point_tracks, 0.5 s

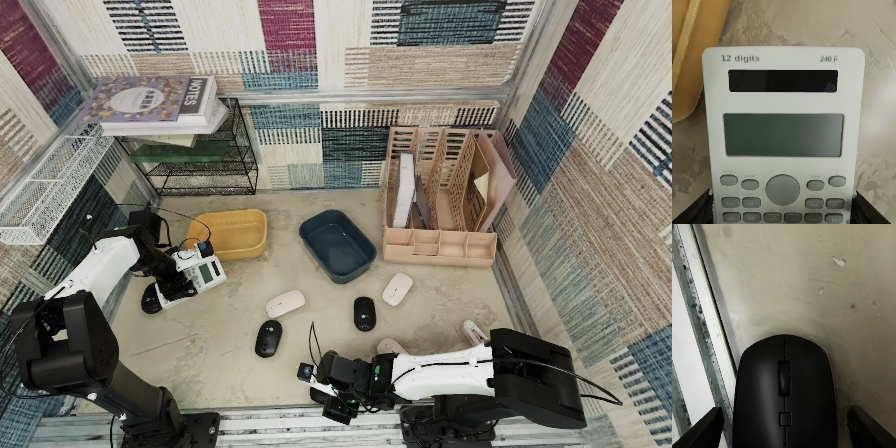R -9 394 777, -42 48 77, 25 -76 60, 77. L -388 149 867, 20 46 86, 51 70 -49, 78. Camera 875, -1 -63 -78
0: (355.7, 386.7, 0.684)
1: (326.5, 414.5, 0.748)
2: (337.1, 370.6, 0.806)
10: (158.0, 264.4, 0.763)
11: (193.9, 295.9, 0.843)
12: (183.1, 266.4, 0.891)

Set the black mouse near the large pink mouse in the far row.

0: (355.7, 386.9, 0.685)
1: (327.1, 413.8, 0.750)
2: (337.2, 371.7, 0.806)
10: (176.5, 234.5, 0.815)
11: (205.4, 260.0, 0.908)
12: (202.0, 242.5, 0.935)
